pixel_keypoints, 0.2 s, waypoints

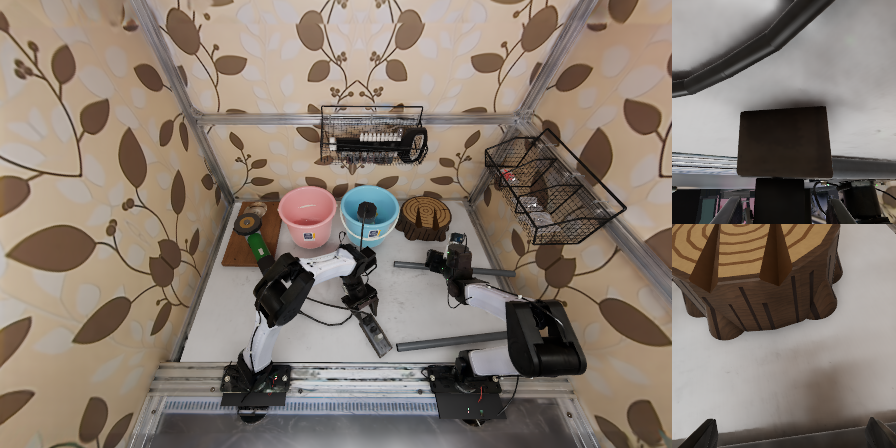R 381 117 935, 12 -27 95, 97 25 -4, 79. L 101 299 826, 35 89 28, 86 -43 28, 46. Camera 888, -1 -63 -77

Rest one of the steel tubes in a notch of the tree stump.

R614566493594543499618558493 L516575482536612496517629492
